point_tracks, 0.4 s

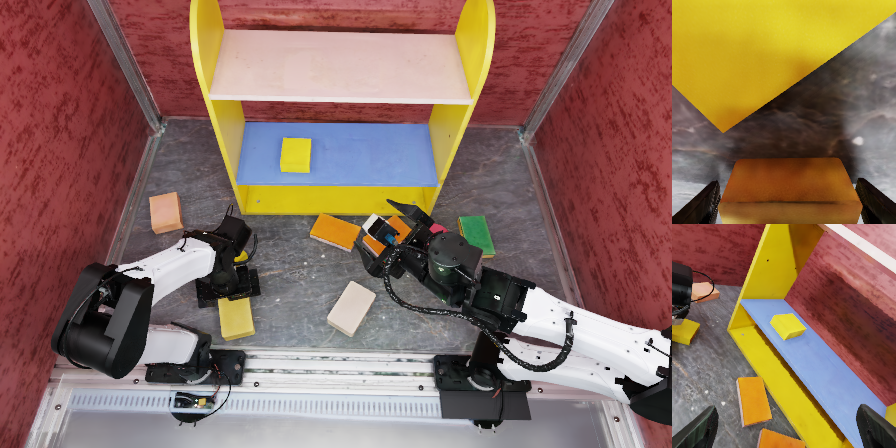R 73 2 742, -61 -54 58, 61 -78 -8, 90. L -240 172 952, -2 52 85, 97 -19 14, 86. Camera 923, 2 -53 -85
0: (424.7, 264.6, 0.672)
1: (357.5, 248.8, 0.746)
2: (395.1, 201.4, 0.737)
10: (222.7, 276.5, 0.850)
11: (256.1, 292.8, 0.960)
12: (210.7, 302.5, 0.945)

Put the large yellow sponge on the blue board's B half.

0: (420.2, 270.8, 0.692)
1: (355.8, 254.8, 0.768)
2: (392.9, 208.7, 0.758)
10: (222.6, 276.8, 0.850)
11: (254.3, 293.5, 0.959)
12: (212.5, 302.3, 0.945)
